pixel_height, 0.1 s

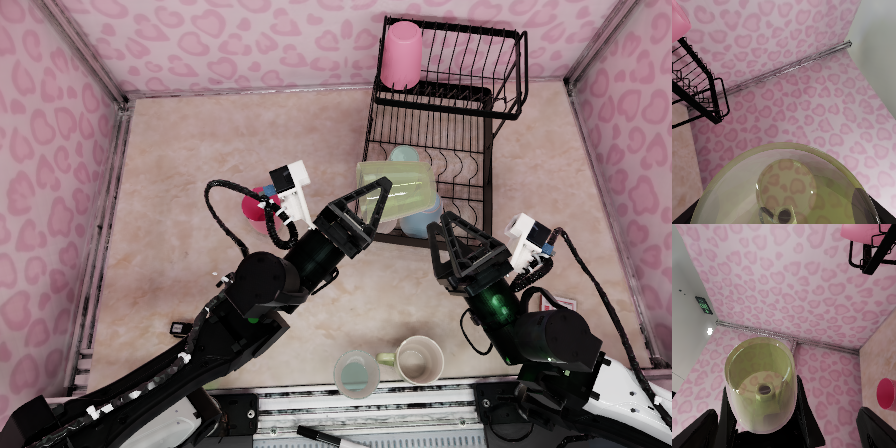R 142 523 210, -52 -20 83, 2 97 24, 89. L 50 488 247, 68 -24 69, 6 -92 -38, 81. Camera 860, -1 93 38, 100 1 0

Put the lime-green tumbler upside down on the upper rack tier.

R432209361503493506501 L376192370500500501459
